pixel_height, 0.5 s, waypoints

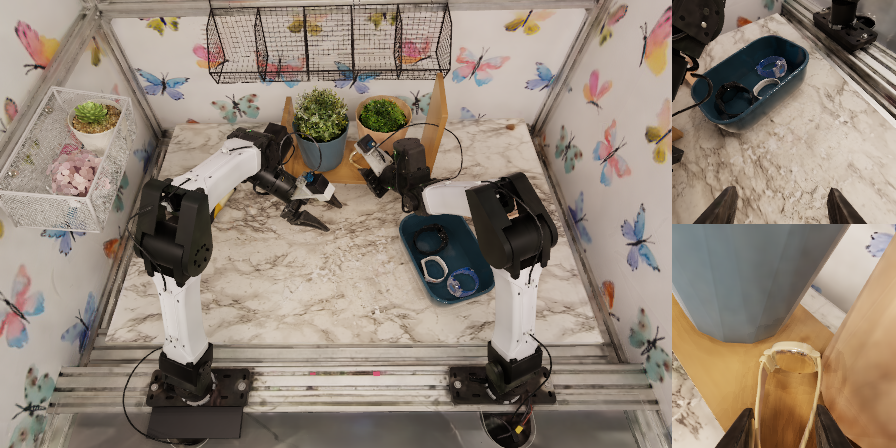R 64 771 680, -52 46 73, 71 -25 66, 36. L -30 702 487, 80 52 -29, -42 15 -90, 55. Camera 883, -2 83 55, 100 2 0

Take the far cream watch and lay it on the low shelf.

R365166102501502500496 L328215180500500500501
